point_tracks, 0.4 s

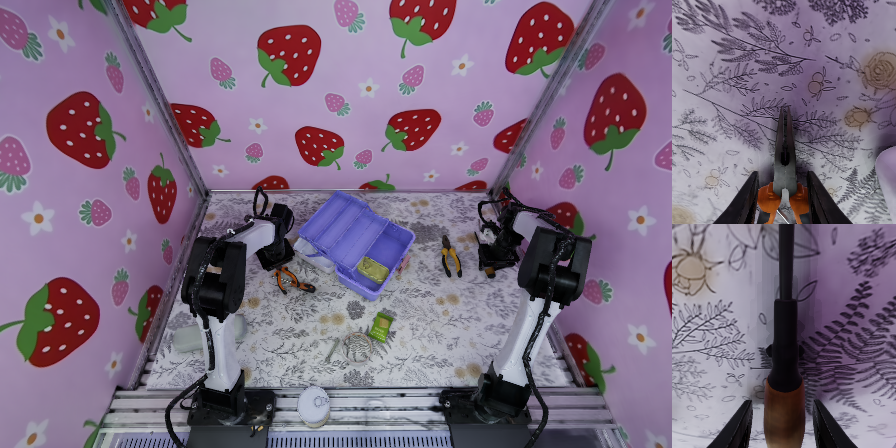R 494 140 994, 1 63 78, 100 -1 0, 44. L -189 128 986, -11 49 87, 86 -39 33, 37. Camera 877, 0 -63 -78
0: (504.2, 245.9, 0.901)
1: (478.8, 267.4, 0.994)
2: (498.5, 267.2, 0.994)
10: (274.6, 248.2, 0.882)
11: (285.2, 260.0, 0.996)
12: (268.9, 267.8, 0.977)

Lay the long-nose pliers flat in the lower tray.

0: (504.2, 245.9, 0.901)
1: (478.6, 267.3, 0.994)
2: (498.6, 267.1, 0.994)
10: (276.0, 251.2, 0.897)
11: (286.2, 262.1, 1.010)
12: (270.4, 269.8, 0.992)
